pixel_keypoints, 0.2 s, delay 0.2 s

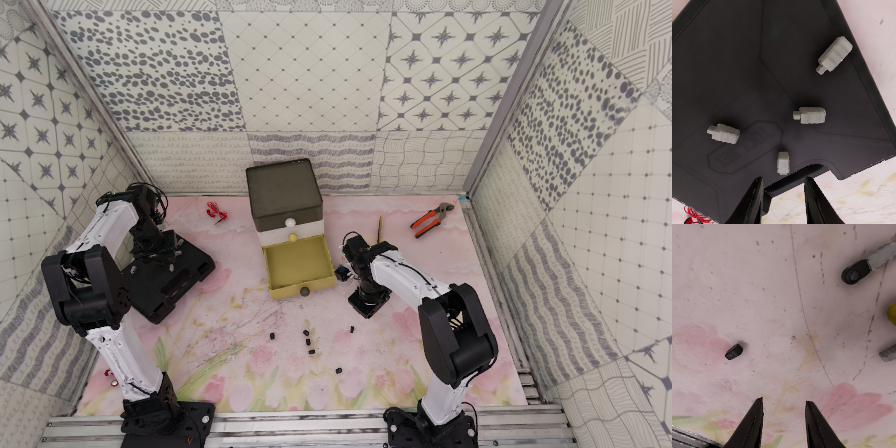R 88 233 879, 2 65 76, 72 -54 44, 31. L -477 105 926, -1 61 79, 94 -26 22, 31. Camera 908, 1 -61 -79

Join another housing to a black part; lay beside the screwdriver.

R512665419512708423510672442 L315518500344550501321560499
